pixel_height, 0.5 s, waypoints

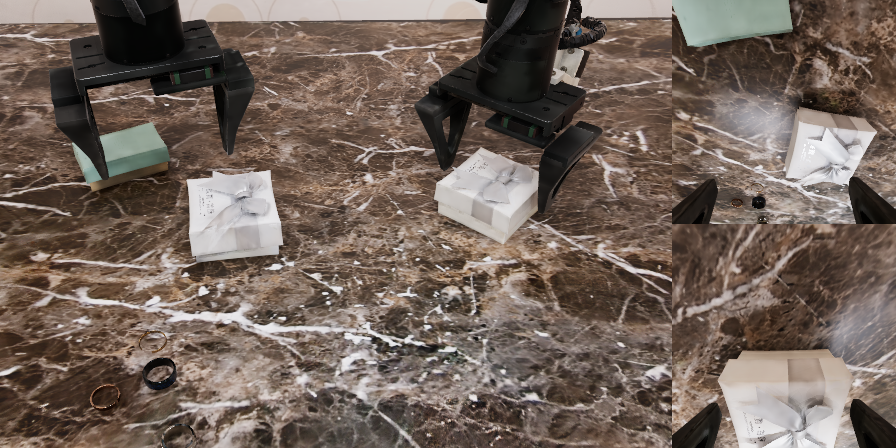R 139 357 486, 0 100 -1, 76 0 -65, 95. L -137 306 453, 0 100 0, 94 0 35, 94. Camera 397, 0 65 76, 100 1 0

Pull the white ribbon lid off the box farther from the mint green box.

R496179037499501500501 L206134123566543491501
